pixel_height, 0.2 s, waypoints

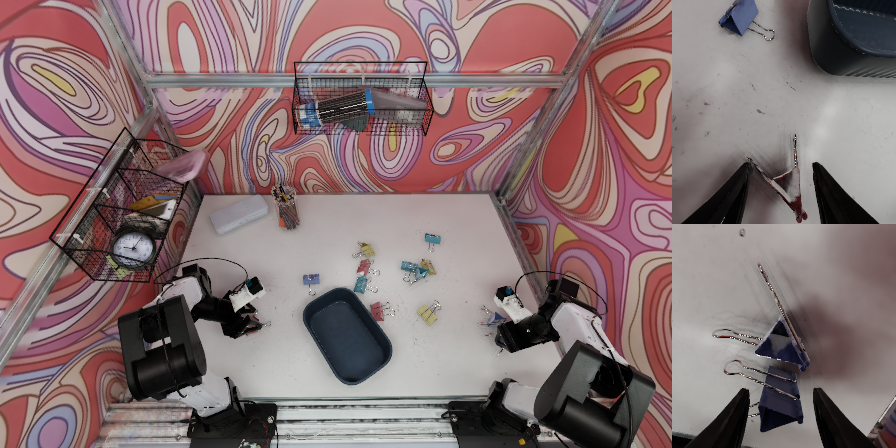R 455 844 306, -7 98 16, 96 2 29, 57. L -226 839 359, 60 79 16, 47 -19 -86, 54. Camera 884, 0 77 64, 100 0 0

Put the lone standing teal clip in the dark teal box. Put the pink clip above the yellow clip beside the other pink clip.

R513335059501500500501 L253315065500500500499
